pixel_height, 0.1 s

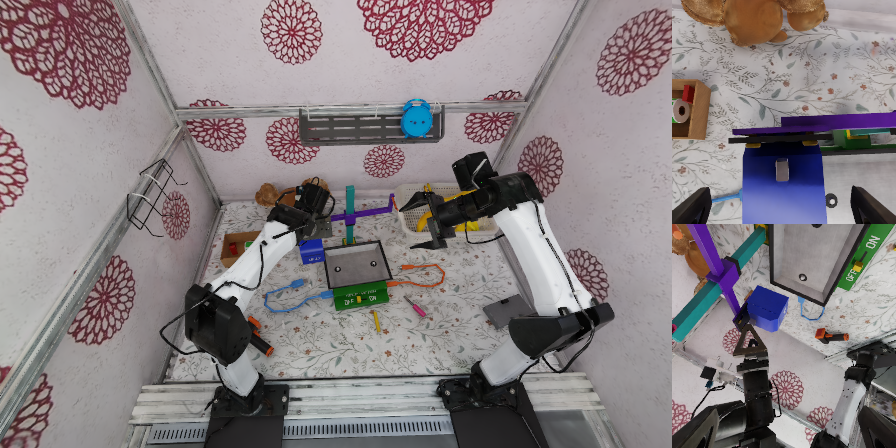R 175 532 432, -70 69 18, 22 44 -87, 90. L -96 645 525, -6 80 60, 99 -1 13, 92. Camera 881, -1 77 64, 100 2 0

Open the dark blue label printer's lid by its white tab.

R411228349500500500501 L307228237501500500460
